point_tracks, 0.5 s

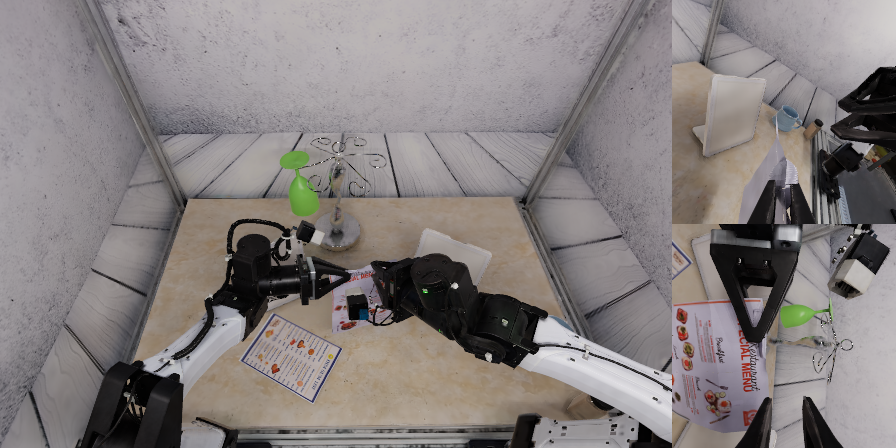R 78 87 687, -53 -28 80, -5 -93 -36, 23. L 14 102 743, 98 -6 18, 18 30 -93, 9. Camera 903, 0 -66 -75
0: (424.6, 300.3, 0.591)
1: (378.1, 281.3, 0.695)
2: (377.9, 260.8, 0.679)
10: (282.5, 280.2, 0.722)
11: (344.5, 278.3, 0.730)
12: (341.6, 272.2, 0.756)

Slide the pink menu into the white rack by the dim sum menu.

0: (455.0, 312.4, 0.619)
1: (399.7, 300.2, 0.715)
2: (402.7, 278.7, 0.709)
10: (261.6, 263.9, 0.693)
11: (325.7, 258.9, 0.711)
12: (323.5, 255.0, 0.729)
